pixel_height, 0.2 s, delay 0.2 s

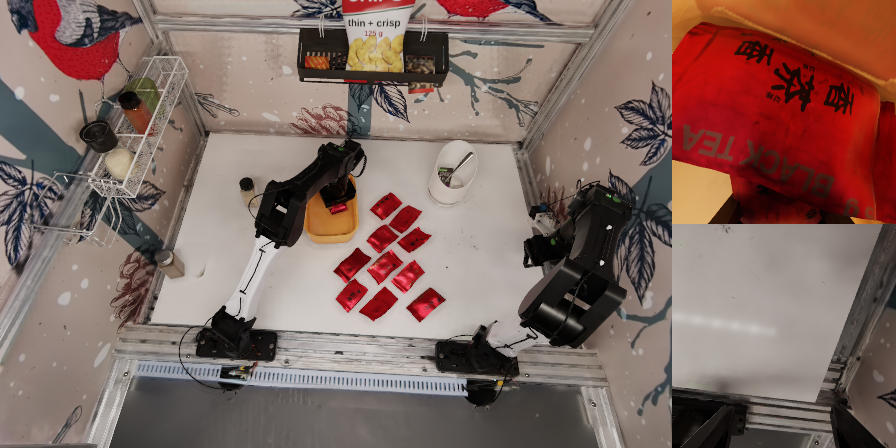R 505 816 371, 0 100 -1, 99 1 12, 61. L 0 957 639, -4 100 9, 91 0 42, 40. Camera 974, 0 86 51, 100 0 0

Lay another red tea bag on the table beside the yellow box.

R540262158500500500499 L335209031499500500498
